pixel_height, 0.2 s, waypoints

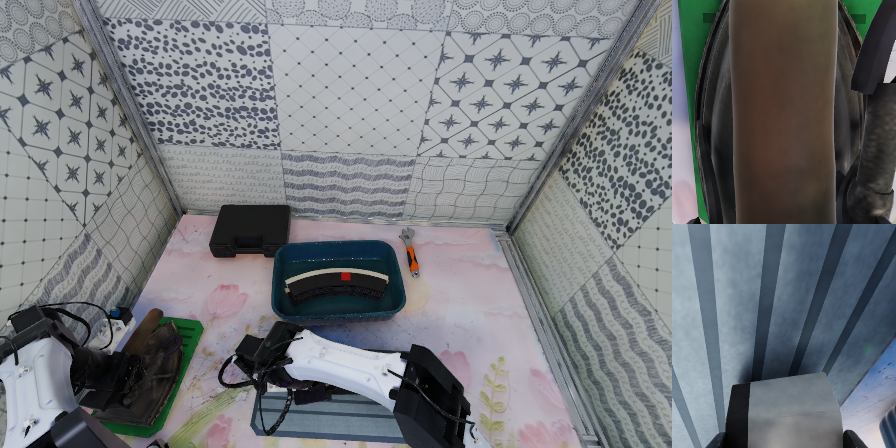R -10 753 253, 35 91 23, -14 -20 97, 55. L -430 711 244, 3 97 23, 99 -1 -10, 75. Camera 820, 2 72 69, 100 -2 0

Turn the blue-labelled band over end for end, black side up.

R316378066498500504489 L120373110500500500501
